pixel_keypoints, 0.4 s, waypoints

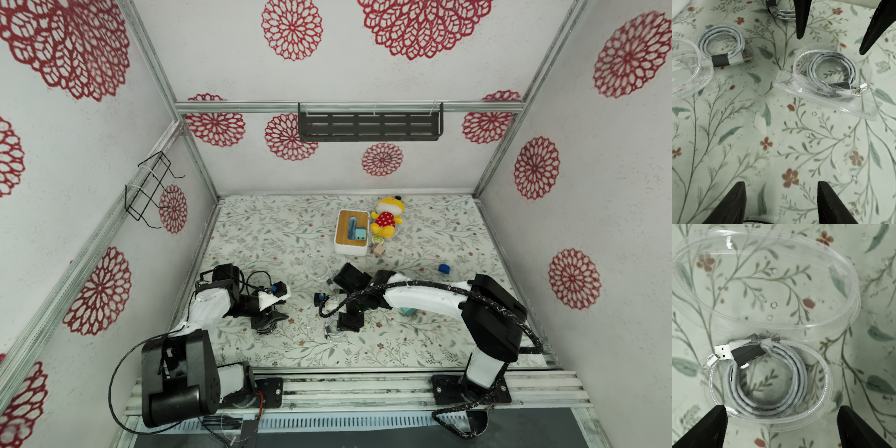R 15 280 840, -41 57 71, 7 -76 65, 68. L -159 254 826, 72 28 64, 26 74 -62, 44. Camera 879, 0 -64 -77

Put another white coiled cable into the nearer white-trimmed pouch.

R540589519526638521528594526 L410622500448643500445613500
